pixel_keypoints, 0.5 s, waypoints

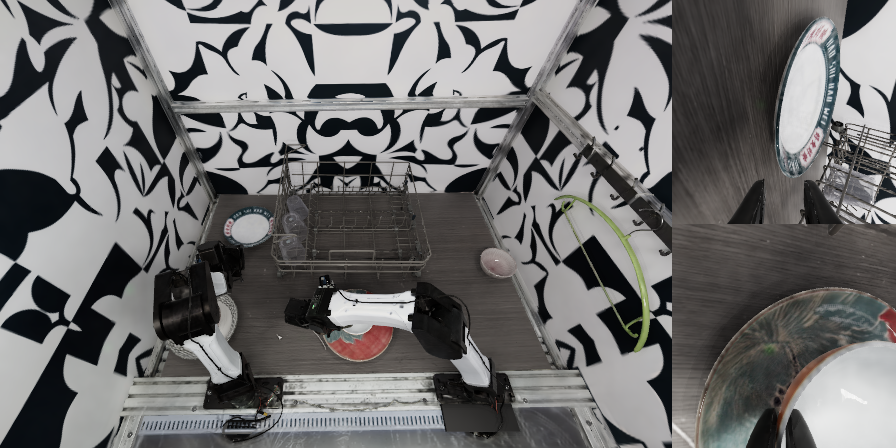R 5 274 847, 19 24 95, 96 -25 -13, 5. L -333 95 991, 6 -32 95, 4 -95 -32, 23. Camera 888, 0 -63 -78

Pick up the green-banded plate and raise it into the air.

R493640501493640502511634497 L392559529405527524407547527
